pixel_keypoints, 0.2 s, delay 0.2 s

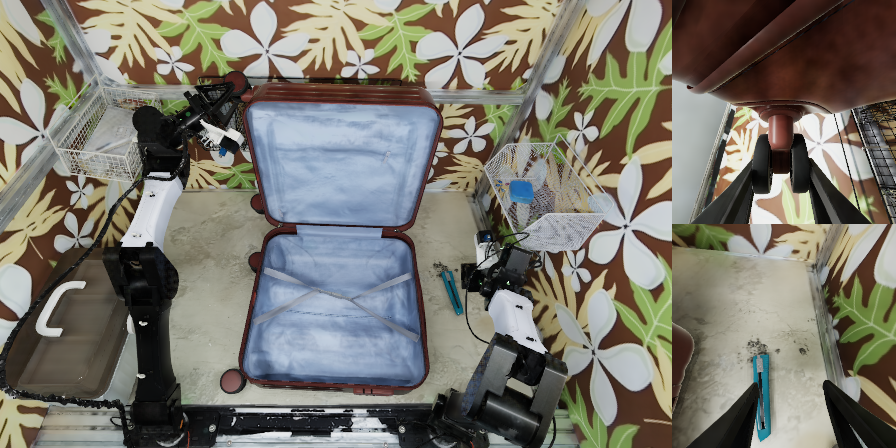R 376 121 901, 10 -12 99, 99 -8 -11, 62. L -233 -295 760, 80 -60 7, 0 12 99, 46. Camera 899, 1 -62 -79

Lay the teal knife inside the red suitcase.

R649598521614584516647581524 L353351500402314495394294505
